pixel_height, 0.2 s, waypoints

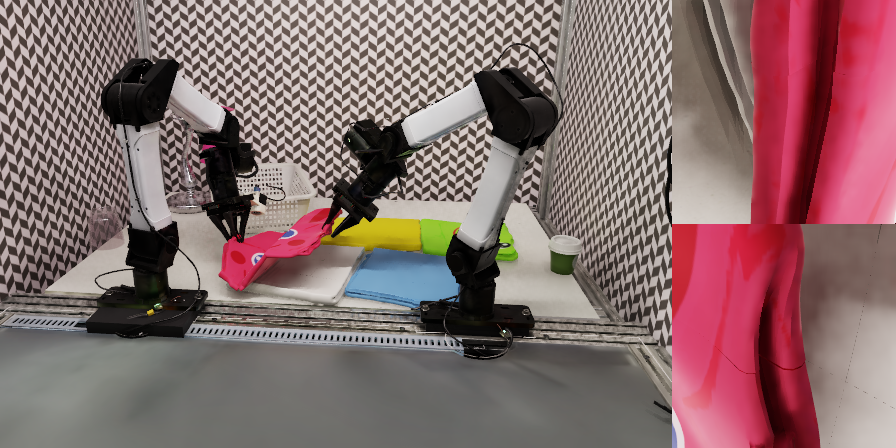R -9 418 1115, -62 78 10, 76 63 -17, 16. L -217 462 1161, 21 93 -29, 82 -33 -47, 15. Camera 541, 0 34 94, 100 0 0

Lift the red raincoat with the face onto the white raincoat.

R343245084502502497484 L241244055510502487485
